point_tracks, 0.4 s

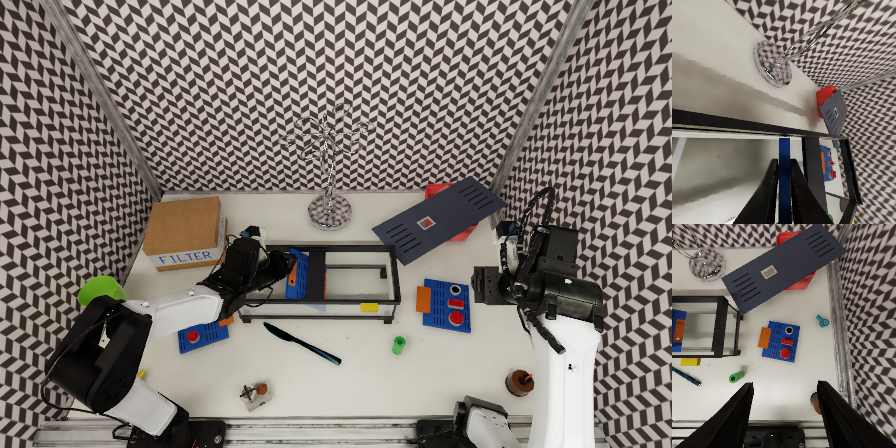R 310 114 704, 0 7 100, 100 0 0, 65. L -114 91 905, 54 -22 81, 68 -46 -57, 10. Camera 889, -1 -63 -78
0: (523.8, 288.4, 0.584)
1: (470.4, 281.6, 0.704)
2: (513.2, 281.4, 0.704)
10: (257.7, 275.7, 0.808)
11: (294.9, 257.2, 0.897)
12: (287.8, 261.9, 0.914)

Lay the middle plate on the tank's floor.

0: (523.8, 288.5, 0.584)
1: (470.3, 281.7, 0.704)
2: (513.3, 281.4, 0.704)
10: (263.2, 279.8, 0.821)
11: (300.2, 261.7, 0.908)
12: (295.9, 265.0, 0.920)
